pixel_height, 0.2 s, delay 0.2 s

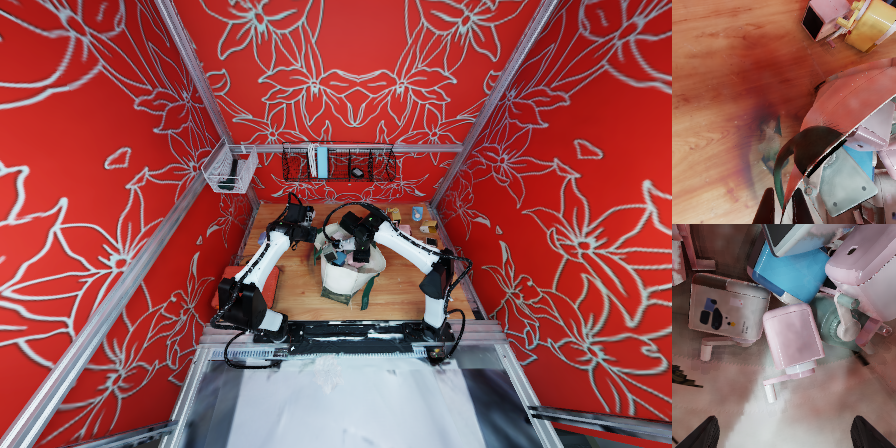R 105 703 427, 0 98 20, 5 -20 98, 80. L -103 681 502, 29 81 51, 94 -13 -31, 10. Camera 879, 0 77 64, 100 -1 0

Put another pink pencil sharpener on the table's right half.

R357254131500470483501 L312235198500500500490
